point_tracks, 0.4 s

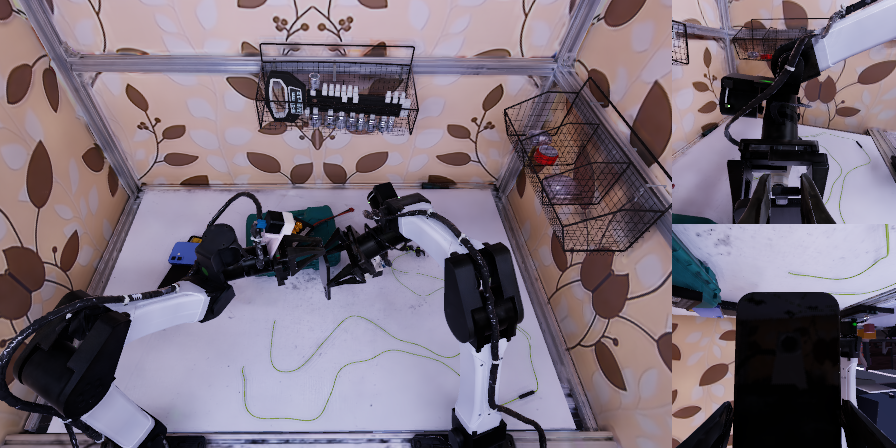R -16 94 858, -84 49 22, 27 74 -62, 71. L -39 46 779, 96 -20 17, 27 73 -63, 18. Camera 895, 1 -64 -77
0: (376.5, 241.0, 0.831)
1: (323.4, 250.9, 0.886)
2: (334.2, 285.0, 0.829)
10: (255.4, 260.5, 0.758)
11: (318.5, 254.6, 0.767)
12: (314.0, 240.1, 0.791)

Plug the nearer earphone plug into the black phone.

0: (376.5, 240.9, 0.831)
1: (324.6, 254.6, 0.879)
2: (332.9, 280.9, 0.836)
10: (258.0, 260.9, 0.765)
11: (319.4, 250.7, 0.779)
12: (316.4, 242.0, 0.794)
